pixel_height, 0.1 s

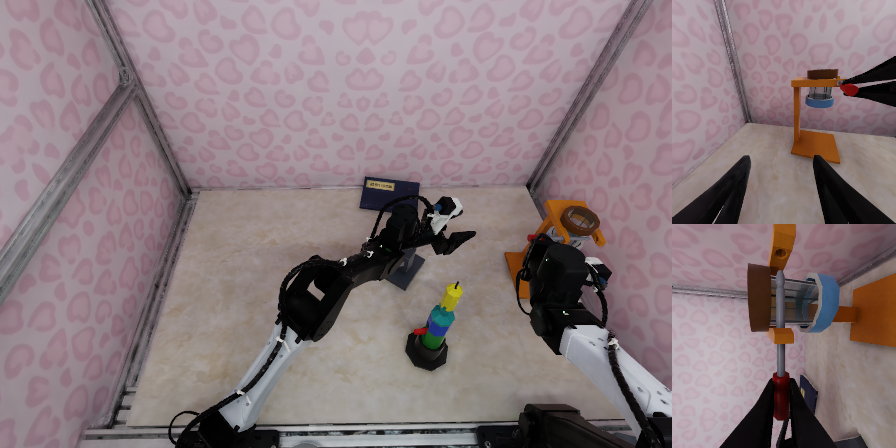R 454 645 476, 37 24 90, 0 97 -25, 15. L 313 695 564, 96 -2 26, 26 5 -96, 65. Camera 871, 0 78 63, 100 0 0

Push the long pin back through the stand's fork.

R546241225500501500485 L464224177500500500501
